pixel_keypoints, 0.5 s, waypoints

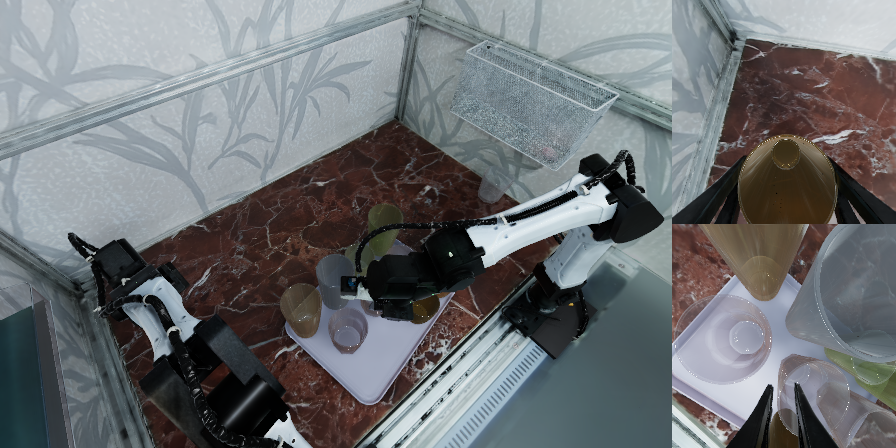R 82 165 692, -42 41 81, 3 -88 47, 23. L -396 153 712, -41 20 89, 66 -60 45, 76. Camera 759, 0 -60 -80

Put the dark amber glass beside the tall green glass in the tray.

R603535468564581473566545480 L356633295376603332334653327
